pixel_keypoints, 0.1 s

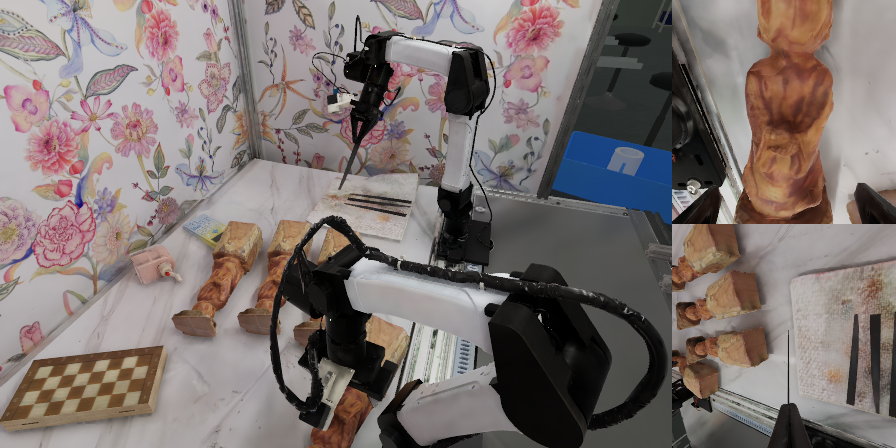R 56 -227 1043, -33 92 23, 39 -9 92, 2. L 20 264 637, 5 83 56, -89 -23 40, 94. Camera 675, -1 -80 -59

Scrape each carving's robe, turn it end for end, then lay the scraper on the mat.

R536306500520372503522374496 L508677526482723530544770522
